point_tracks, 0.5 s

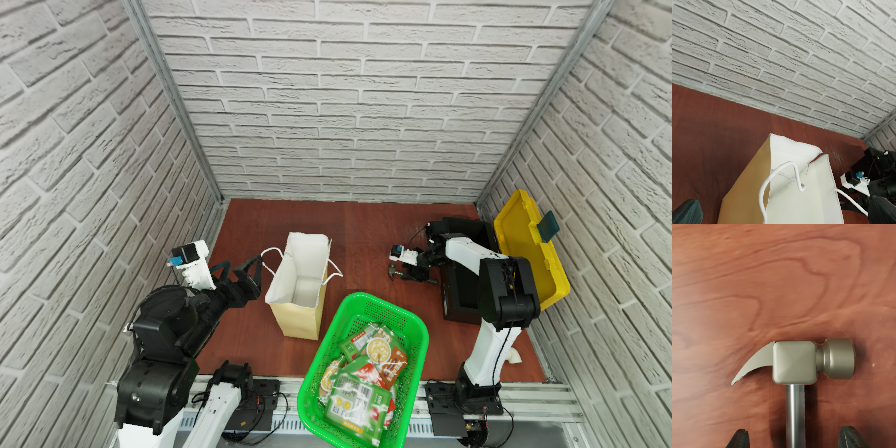R 246 169 968, -47 46 76, 26 -75 61, 44. L -199 84 568, 27 -60 76, 88 -18 -45, 88. Camera 890, 2 -63 -78
0: (429.3, 259.4, 0.877)
1: (403.8, 279.3, 0.948)
2: (405.7, 263.9, 0.987)
10: (204.8, 312.2, 0.477)
11: (260.4, 260.9, 0.544)
12: (223.1, 266.6, 0.592)

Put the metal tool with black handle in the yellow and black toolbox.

0: (426.0, 262.4, 0.896)
1: (401.7, 279.0, 0.974)
2: (403.2, 269.1, 1.000)
10: (204.7, 312.2, 0.477)
11: (260.4, 260.8, 0.543)
12: (223.1, 266.6, 0.592)
